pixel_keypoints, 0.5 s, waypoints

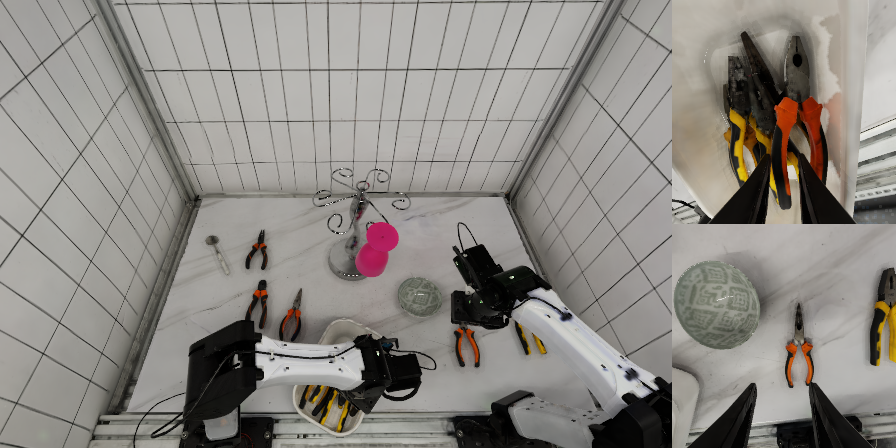R 307 216 803, 5 43 90, 99 10 -10, 50. L 35 371 771, -10 50 86, 77 59 -25, 26. Camera 884, -1 -65 -76

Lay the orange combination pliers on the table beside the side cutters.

R646619499613633500646640499 L523736513520754512508736510
